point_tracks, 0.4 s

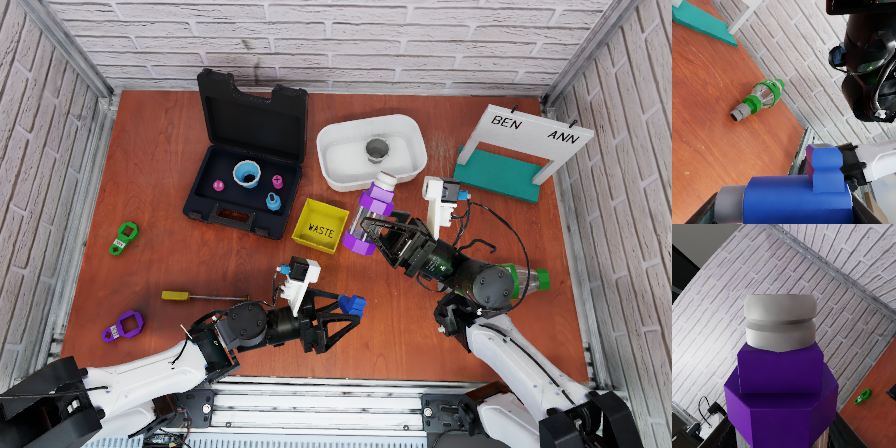R 49 -6 616, -86 -49 -17, -1 -31 95, 46. L 16 153 733, 95 -17 25, 29 29 -91, 70. Camera 911, 1 -34 -94
0: (434.7, 258.0, 0.636)
1: (370.8, 226.8, 0.585)
2: (367.2, 213.3, 0.647)
10: (278.4, 326.0, 0.703)
11: (353.6, 323.1, 0.691)
12: (337.8, 298.6, 0.774)

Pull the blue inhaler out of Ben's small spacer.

0: (434.7, 258.0, 0.636)
1: (369.5, 221.9, 0.606)
2: (368.3, 217.6, 0.626)
10: (294.9, 336.6, 0.714)
11: (356.4, 325.8, 0.770)
12: (340.2, 311.8, 0.805)
